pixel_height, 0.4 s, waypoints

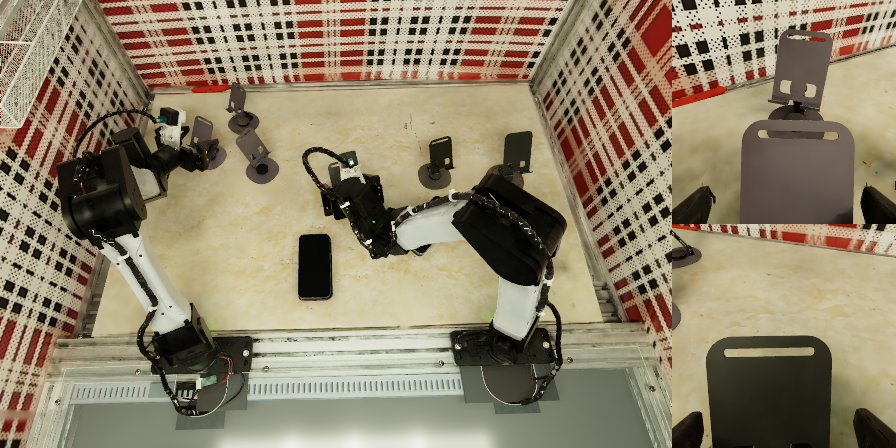R 10 753 508, -24 43 87, 96 -2 27, 90. L -356 751 651, 47 27 84, 88 -1 -48, 90. Camera 829, -1 88 47, 100 2 0

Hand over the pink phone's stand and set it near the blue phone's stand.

R344183077499497501501 L189147098494502498501
